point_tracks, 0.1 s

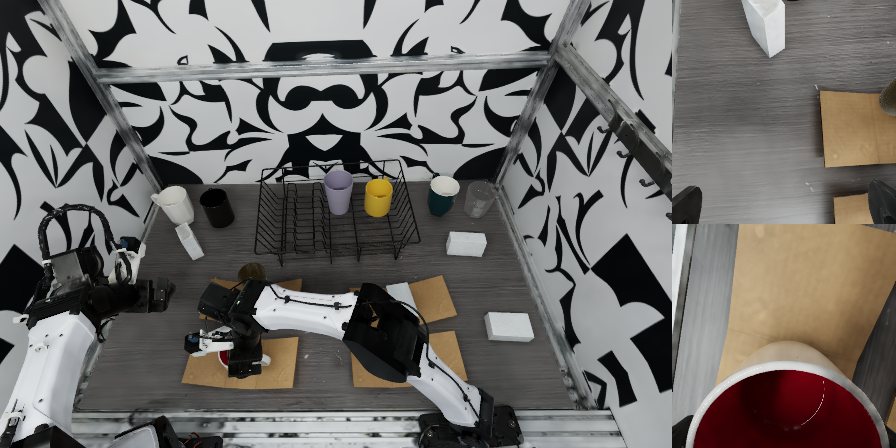R -215 293 799, -29 66 69, -23 -75 62, 94. L -412 142 780, 5 2 100, 100 2 -5, 95. Camera 868, -3 -62 -78
0: (246.9, 329.5, 0.716)
1: (242.3, 379.6, 0.764)
2: (239.0, 330.0, 0.835)
10: (111.9, 299.1, 0.660)
11: (174.5, 289.4, 0.777)
12: (123.8, 287.8, 0.783)

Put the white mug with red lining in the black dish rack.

0: (246.2, 328.7, 0.720)
1: (240.9, 377.8, 0.769)
2: (238.5, 327.8, 0.839)
10: (111.9, 299.1, 0.660)
11: (174.5, 289.3, 0.777)
12: (123.7, 287.8, 0.783)
